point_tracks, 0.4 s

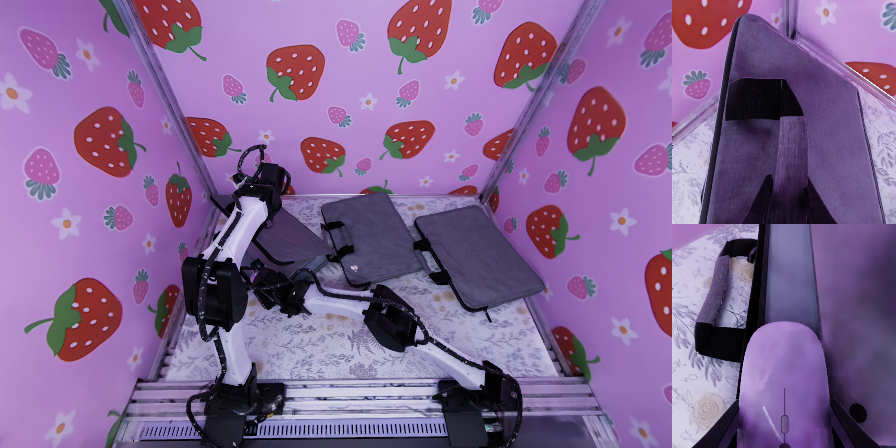R -228 207 933, -53 1 85, 71 -55 45, 58. L -258 -37 881, -49 9 87, 72 -52 46, 19. Camera 879, -1 -64 -77
0: (279.9, 293.8, 0.831)
1: (257.1, 294.5, 0.916)
2: (276.4, 279.2, 0.950)
10: (263.6, 207.0, 0.777)
11: (258.5, 209.1, 0.890)
12: (247.7, 215.5, 0.871)

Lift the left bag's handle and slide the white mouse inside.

0: (281.4, 295.7, 0.842)
1: (259.9, 295.6, 0.929)
2: (277.5, 281.6, 0.960)
10: (263.6, 207.0, 0.777)
11: (257.6, 209.6, 0.888)
12: (248.6, 215.0, 0.873)
